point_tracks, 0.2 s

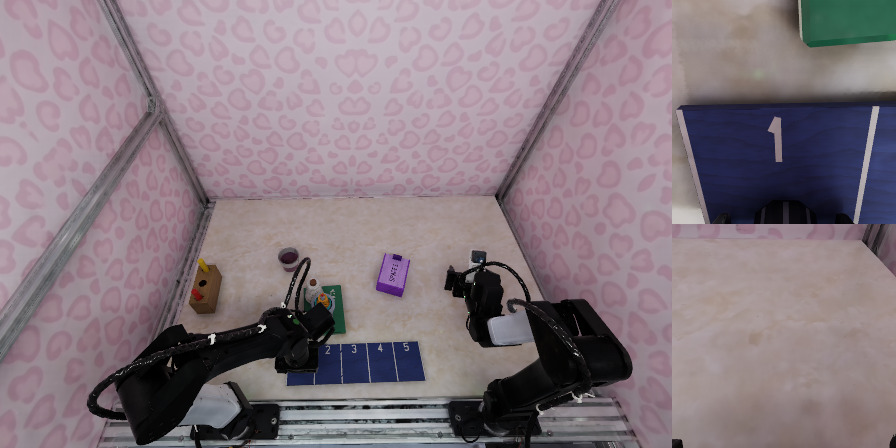R 392 139 926, 19 -45 87, 98 6 -18, 92. L -92 370 814, 1 64 77, 100 -1 -1, 49. Camera 884, -1 -64 -77
0: (476.0, 297.3, 0.821)
1: (448.0, 269.3, 0.936)
2: (488.0, 272.4, 0.916)
10: (295.5, 350.4, 0.722)
11: (314.0, 365.4, 0.814)
12: (287.5, 365.7, 0.814)

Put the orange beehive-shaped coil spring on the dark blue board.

0: (476.0, 297.3, 0.821)
1: (448.1, 269.2, 0.936)
2: (488.0, 272.3, 0.916)
10: (295.0, 349.2, 0.712)
11: (313.6, 364.6, 0.804)
12: (286.6, 364.8, 0.804)
